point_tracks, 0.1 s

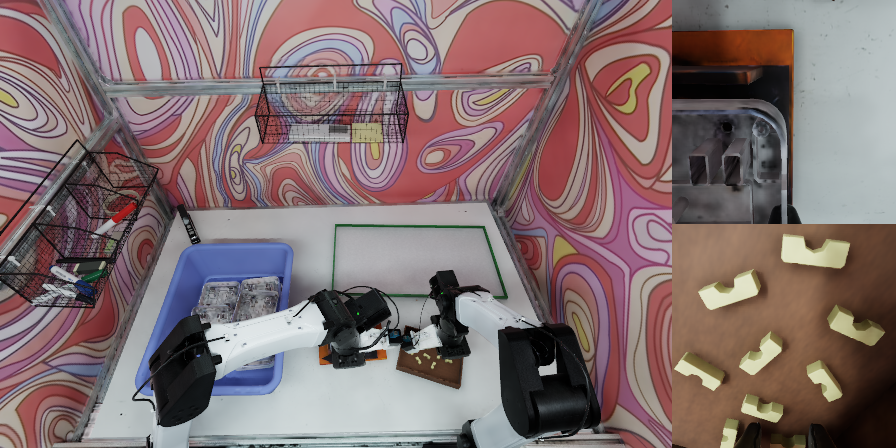R 273 311 858, 12 66 74, -9 -74 67, 23. L 35 292 793, 16 54 83, 8 83 -56, 2. Camera 873, -3 -66 -75
0: (451.7, 328.0, 0.769)
1: (448.1, 357.5, 0.843)
2: (442.9, 340.4, 0.872)
10: (344.0, 337.0, 0.694)
11: (351.8, 355.9, 0.787)
12: (350.8, 346.1, 0.799)

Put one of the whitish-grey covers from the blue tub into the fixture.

0: (451.7, 328.1, 0.769)
1: (448.2, 357.8, 0.843)
2: (442.8, 340.4, 0.873)
10: (345.0, 339.9, 0.690)
11: (352.8, 359.5, 0.782)
12: (352.0, 350.5, 0.794)
